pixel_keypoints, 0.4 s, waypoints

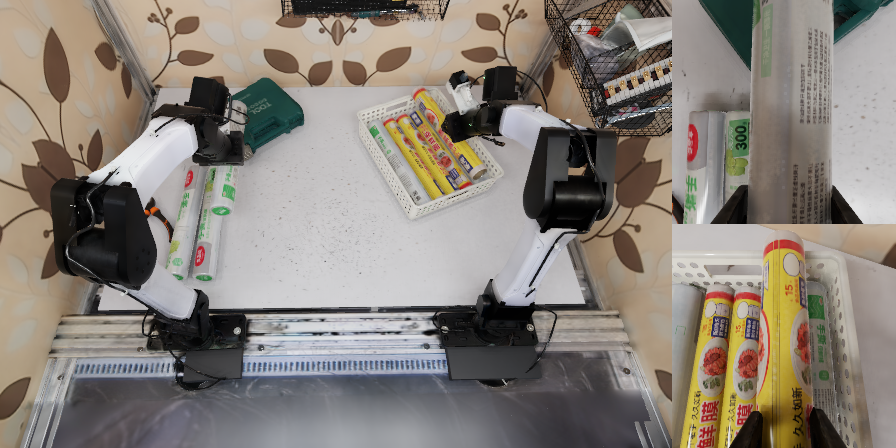R 287 -245 962, -26 -17 95, 92 -35 19, 33. L -241 -154 869, -1 4 100, 100 -1 1, 47. Camera 839, 0 -48 -88

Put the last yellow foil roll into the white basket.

R640365532605374529620365528 L377379500406398500382399500
